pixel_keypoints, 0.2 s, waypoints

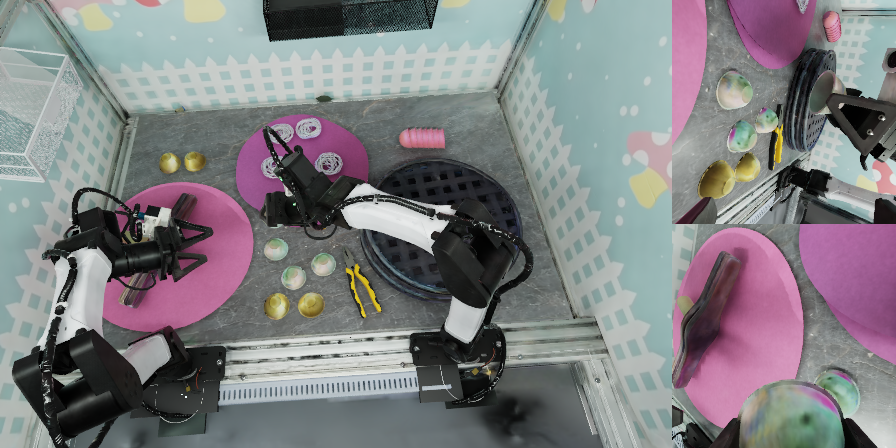R -134 -21 866, -62 12 78, 78 2 62, 57. L -274 46 806, 81 -15 56, 37 -62 -69, 89. Camera 899, -2 -46 -89

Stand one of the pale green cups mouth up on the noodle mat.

R482463464425453430447465441 L322516499387471486388546458
